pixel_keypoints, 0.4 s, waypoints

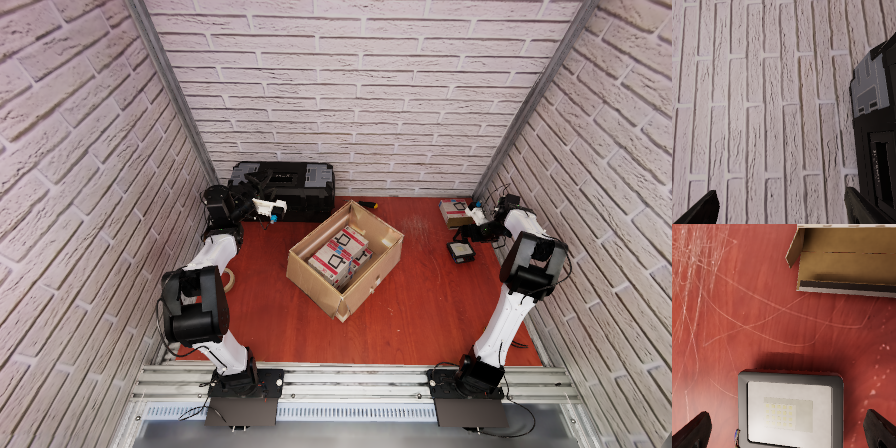R 494 53 1023, -26 28 92, 96 -3 28, 93. L -200 -128 829, 58 -65 49, -5 57 82, 77. Camera 893, 2 -63 -78

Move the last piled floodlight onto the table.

R649518531612531526638529529 L406474500437455504433419495
